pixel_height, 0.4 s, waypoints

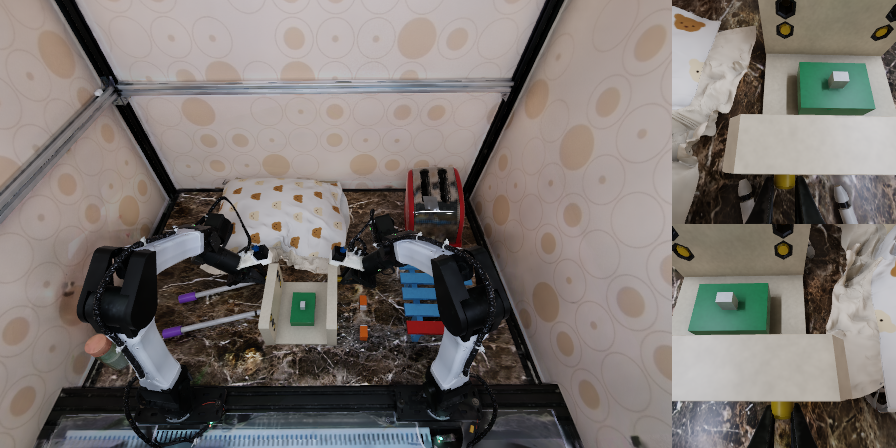R 25 782 454, -70 71 -1, 1 2 100, 14. L -206 780 456, 70 71 -2, -1 -2 -100, 14. Camera 866, 0 76 64, 100 0 0

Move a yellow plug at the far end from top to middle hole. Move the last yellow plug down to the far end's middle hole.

R344279084500500500513 L263278087500500500513
